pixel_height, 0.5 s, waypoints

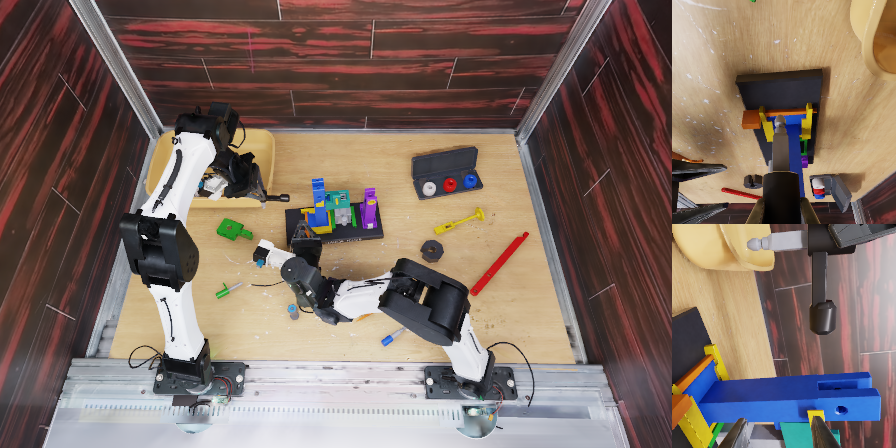R -89 850 462, -14 15 98, 19 -97 17, 36. L -189 798 533, 40 92 1, -3 0 100, 19. Camera 981, -1 87 49, 100 1 0

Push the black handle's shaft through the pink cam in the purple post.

R356266122446540538500 L259192186501500500481
